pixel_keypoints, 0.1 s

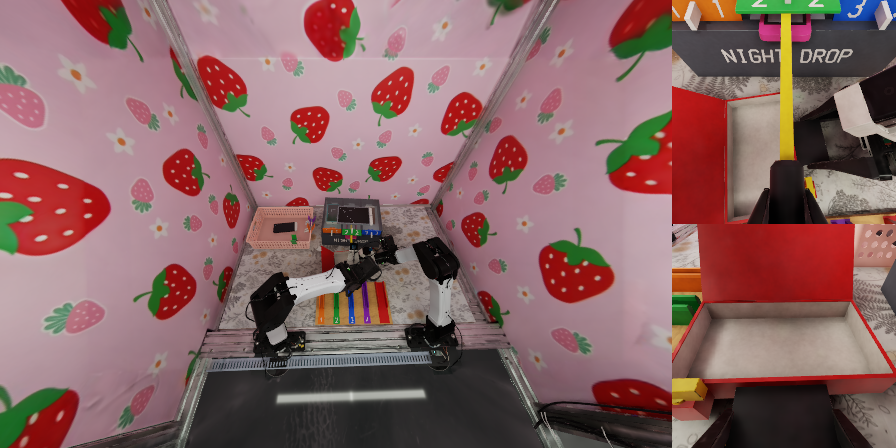R 110 203 963, -93 28 24, -6 -75 66, 60. L 69 181 840, 3 -11 99, 100 4 -3, 20. Camera 893, 0 -63 -77

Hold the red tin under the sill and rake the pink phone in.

R544550497521563510520552481 L517575501518561501513561501
